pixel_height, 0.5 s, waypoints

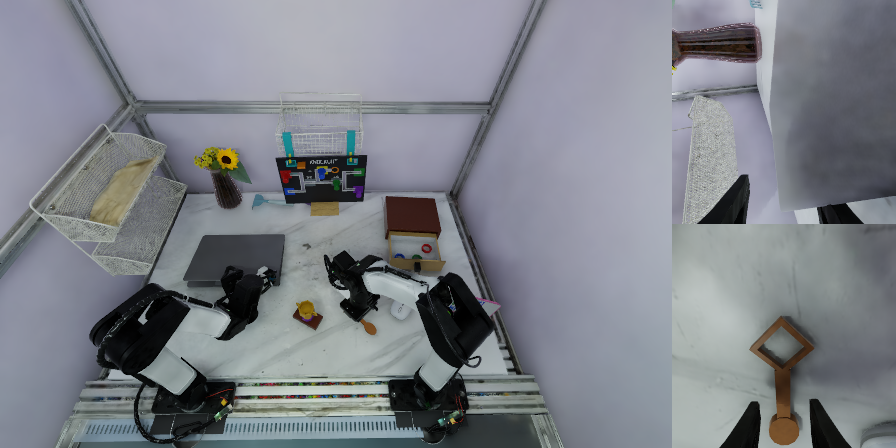R 73 847 345, 1 100 1, 72 -1 69, 34. L -321 818 452, -47 34 81, 15 94 -31, 43. Camera 881, 1 78 63, 100 -1 0

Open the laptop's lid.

R358312033500500500500 L231263110499513497501
